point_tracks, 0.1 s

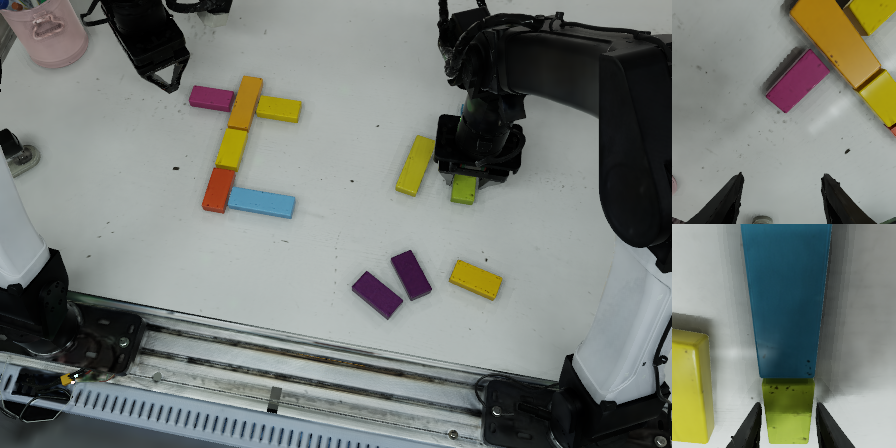R 172 -60 807, 1 45 89, 98 15 -9, 36. L -230 -203 797, -1 44 90, 54 76 -37, 54. Camera 720, 0 -43 -90
0: (484.4, 124.7, 0.699)
1: (444.4, 175.4, 0.809)
2: (486.9, 181.7, 0.804)
10: (133.6, -0.8, 0.689)
11: (172.9, 88.8, 0.783)
12: (148.5, 51.2, 0.811)

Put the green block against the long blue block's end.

0: (485.5, 121.6, 0.695)
1: (438.6, 172.0, 0.806)
2: (494.5, 180.3, 0.799)
10: (133.5, -0.8, 0.689)
11: (172.8, 88.8, 0.783)
12: (148.5, 51.3, 0.810)
